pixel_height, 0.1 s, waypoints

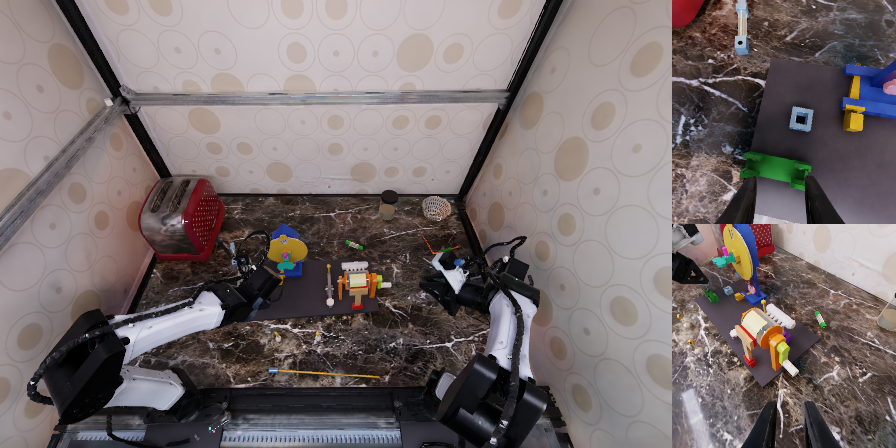R 232 680 369, -70 46 55, 62 1 78, 19. L -238 794 395, -18 79 59, 97 3 25, 35. Camera 885, 0 77 64, 100 0 0

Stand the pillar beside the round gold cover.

R427283205500500500501 L242276086513502498501
